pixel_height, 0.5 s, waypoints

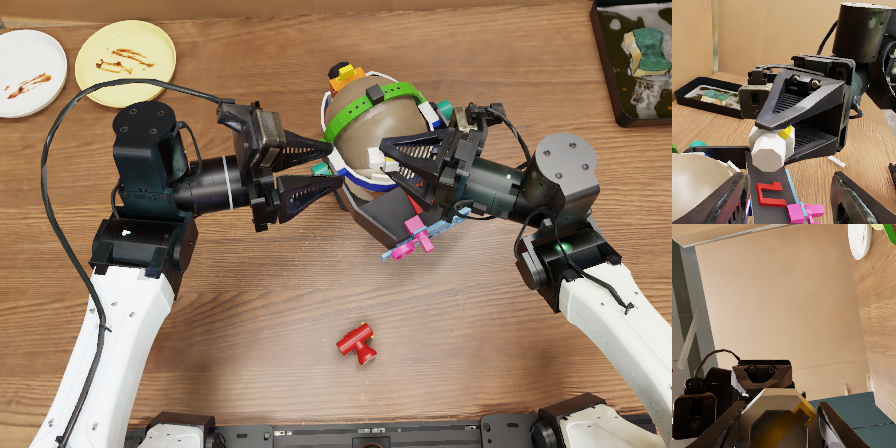R 46 589 286, -94 3 35, -4 98 -18, 34. L -27 560 260, 97 11 22, 24 -15 -96, 40. Camera 888, -3 94 33, 100 3 0

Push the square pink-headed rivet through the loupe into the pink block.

R382158321501492505466 L326166328500500500499
